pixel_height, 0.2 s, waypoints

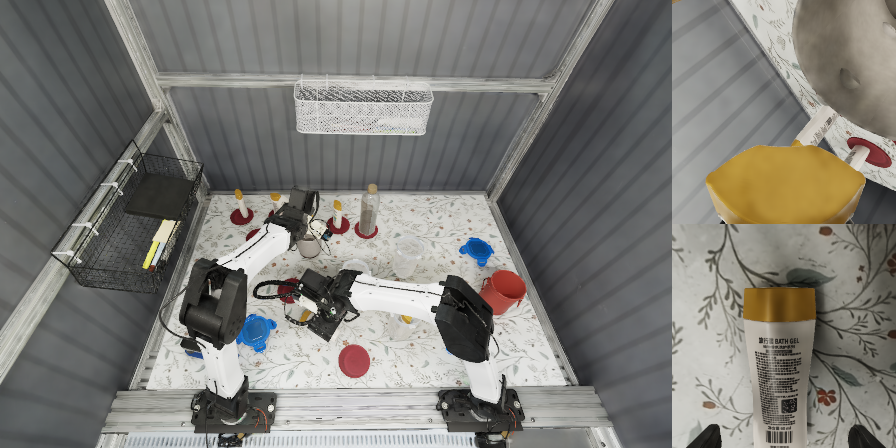R -21 836 325, -18 98 9, 49 1 87, 66. L -116 715 625, -12 60 79, -53 64 -56, 41. Camera 893, 1 78 63, 100 -1 0

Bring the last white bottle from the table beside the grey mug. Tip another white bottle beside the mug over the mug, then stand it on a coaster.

R329321067499500500501 L296210182506490477489
